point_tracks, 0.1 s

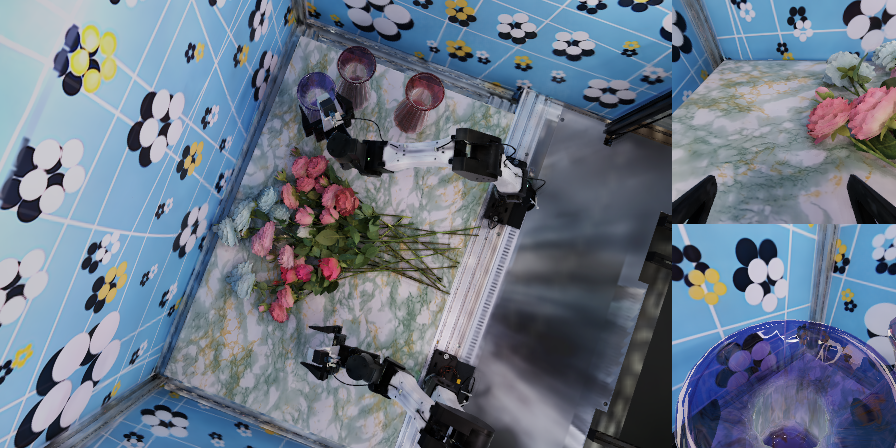R -45 -318 1054, -45 -87 20, 89 -45 3, 92. L -72 332 1108, -92 -17 37, 22 -97 12, 93. Camera 1210, 0 -6 -100
0: (339.5, 140.1, 1.031)
1: (299.4, 111.4, 1.053)
2: (337.7, 92.3, 1.056)
10: (350.4, 358.2, 1.064)
11: (314.3, 325.1, 1.115)
12: (304.8, 366.5, 1.101)

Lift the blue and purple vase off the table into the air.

0: (338.9, 137.6, 1.032)
1: (298.4, 109.9, 1.056)
2: (336.6, 89.7, 1.058)
10: (350.3, 358.2, 1.064)
11: (314.3, 325.1, 1.115)
12: (304.8, 366.5, 1.101)
